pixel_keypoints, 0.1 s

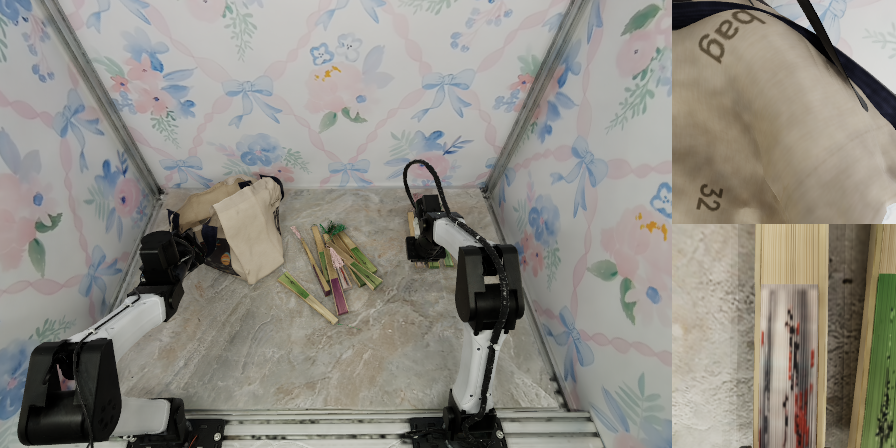R 245 97 1028, 2 39 92, 100 -3 -1, 28. L -374 24 894, -11 -52 85, -47 -72 -51, 7. Camera 889, 0 -63 -78

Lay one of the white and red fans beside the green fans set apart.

R592530509579551508585550508 L342557500352510502357517498
